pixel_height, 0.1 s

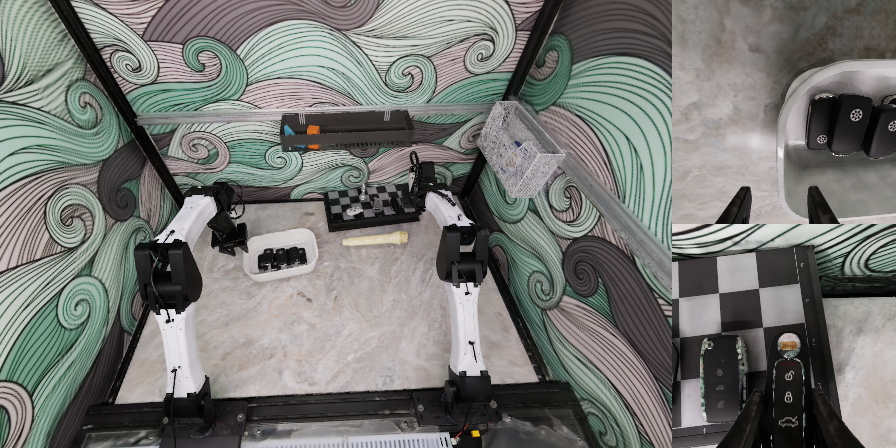R 260 768 763, -3 77 64, 100 1 3, 30. L -318 755 533, 10 99 0, 97 -10 22, 36. Camera 856, -1 76 65, 100 2 0

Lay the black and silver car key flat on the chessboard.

R412196102506501500488 L240251101500500500499
